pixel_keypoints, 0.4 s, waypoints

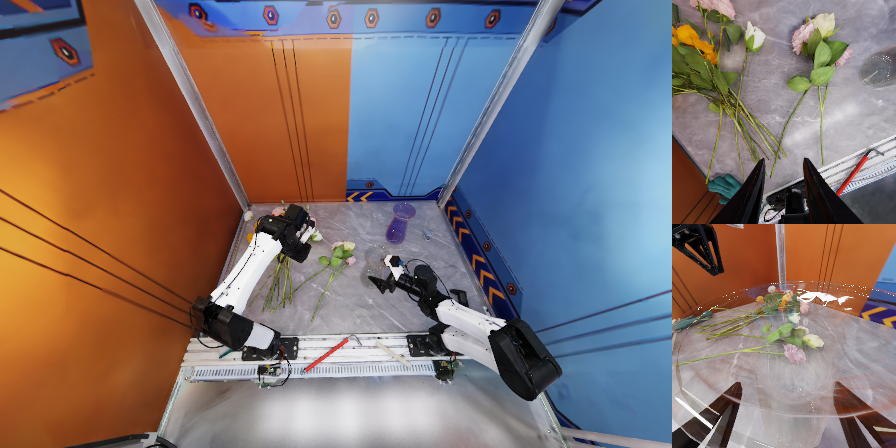R 166 182 816, -78 -29 55, 60 -59 54, 93. L -130 114 758, 11 43 90, 88 38 -28, 39. Camera 878, -1 -64 -77

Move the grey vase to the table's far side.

R569581491533573489548543484 L461532563472560541464549544
